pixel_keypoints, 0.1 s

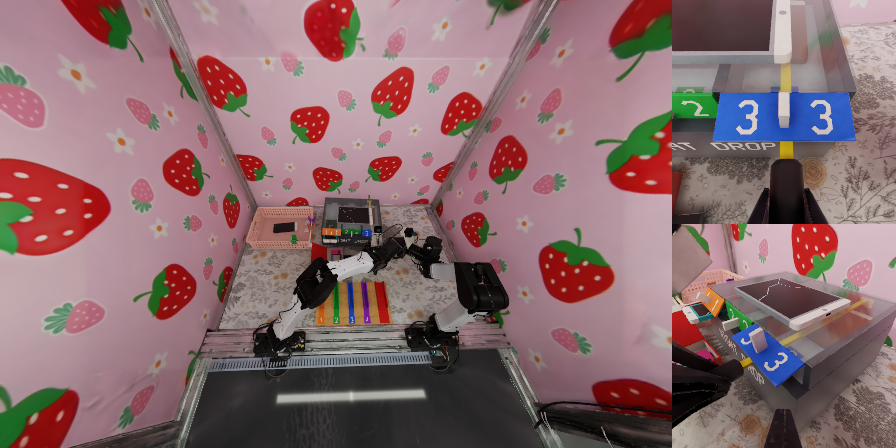R 267 74 906, -73 -42 54, 67 -57 48, 0. L 180 99 915, 4 -27 96, 100 5 -3, 20. Camera 893, 0 -63 -77

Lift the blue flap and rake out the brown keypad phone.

L541547505538533506534532505
